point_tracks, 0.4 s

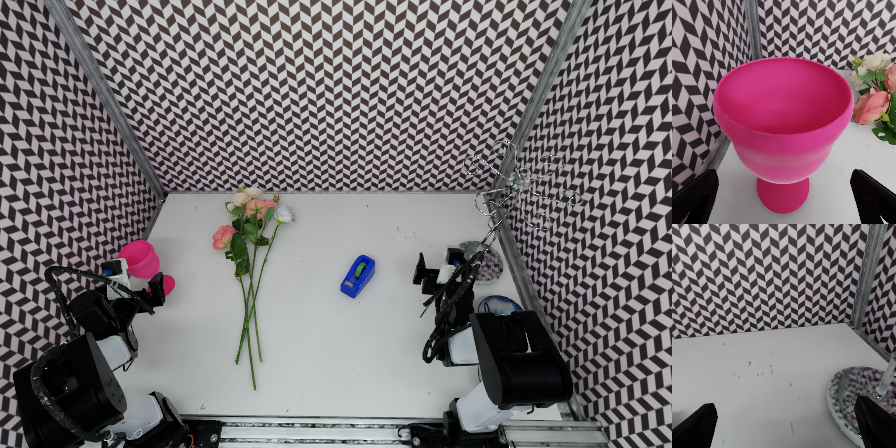R 266 89 883, 10 -70 70, 100 7 -7, 93. L -494 139 881, -11 -53 84, 99 -11 6, 93. Camera 869, -2 -64 -77
0: (447.3, 299.8, 0.798)
1: (418.5, 257.5, 0.887)
2: (464.2, 260.8, 0.879)
10: (120.1, 314.9, 0.780)
11: (162.8, 276.7, 0.885)
12: (116.6, 281.8, 0.878)

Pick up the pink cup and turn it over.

10: (124.1, 304.3, 0.804)
11: (163.7, 267.1, 0.907)
12: (118.3, 272.9, 0.898)
